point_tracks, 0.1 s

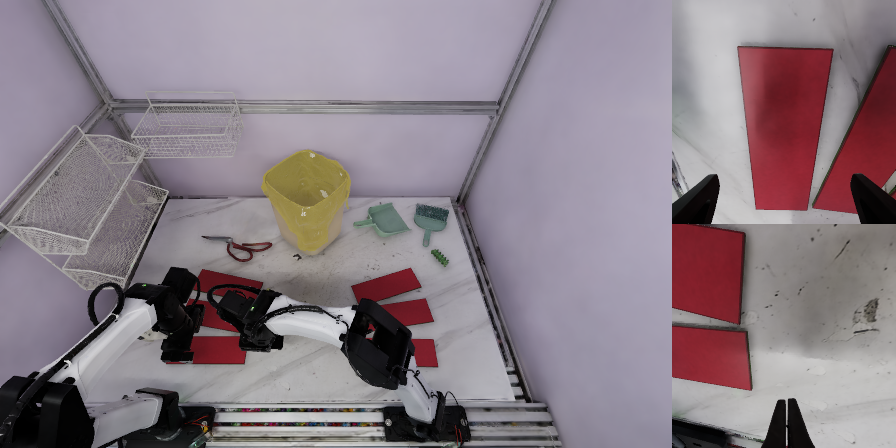R -194 312 832, -21 56 80, 98 11 17, 0. L -371 303 828, -1 63 77, -2 -77 63, 89. Camera 905, 1 -63 -78
0: (262.7, 330.0, 0.735)
1: (257.8, 343.3, 0.830)
2: (265.7, 343.6, 0.833)
10: (175.7, 322.6, 0.735)
11: (198.5, 320.5, 0.862)
12: (187.2, 362.8, 0.793)

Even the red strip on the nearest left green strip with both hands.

10: (175.4, 322.9, 0.732)
11: (198.3, 321.0, 0.860)
12: (186.8, 363.6, 0.790)
